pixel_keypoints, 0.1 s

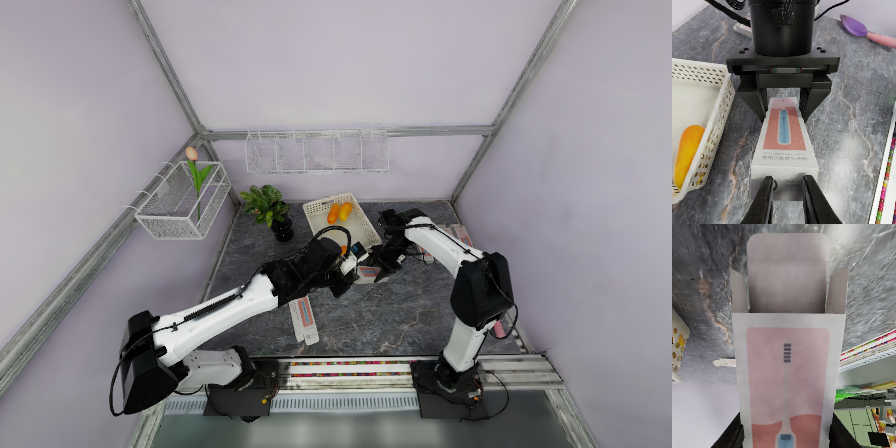R 124 170 709, -46 76 46, 49 65 -58, 48. L 51 151 620, 66 15 73, 48 66 -58, 19. Camera 791, 0 -64 -77

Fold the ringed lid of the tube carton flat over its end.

R557538500531565495541584504 L490577509522585504514566512
